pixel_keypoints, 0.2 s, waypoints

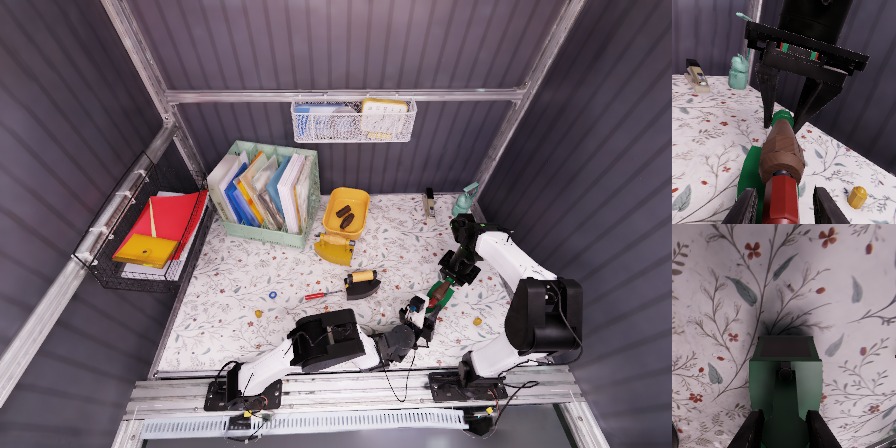R 358 176 861, 0 63 78, 72 54 -44, 24. L 283 240 813, 70 -56 44, 69 36 -62, 34. Camera 883, 0 -63 -78

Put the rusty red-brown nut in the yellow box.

R627554500608578498619589502 L571665498602632515587608484
